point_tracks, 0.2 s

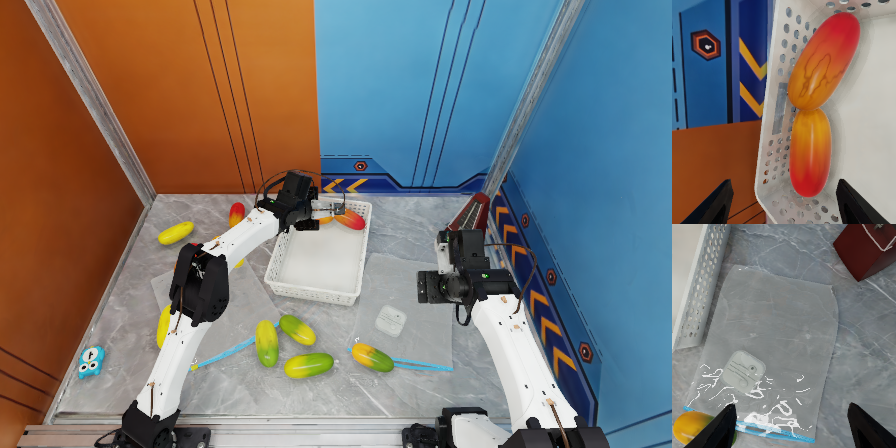R 233 142 805, -2 18 98, 100 -3 3, 81. L -62 -49 1056, 31 -10 94, 3 99 10, 77. Camera 890, 1 -65 -76
0: (458.0, 286.6, 0.687)
1: (416.8, 287.5, 0.804)
2: (461.1, 286.1, 0.807)
10: (298.5, 210.1, 0.943)
11: (315.7, 223.8, 1.061)
12: (314.7, 191.1, 1.051)

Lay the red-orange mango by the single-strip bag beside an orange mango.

0: (458.1, 286.7, 0.687)
1: (416.7, 287.6, 0.804)
2: (461.3, 286.2, 0.806)
10: (298.4, 211.3, 0.946)
11: (315.5, 225.0, 1.064)
12: (314.4, 192.5, 1.056)
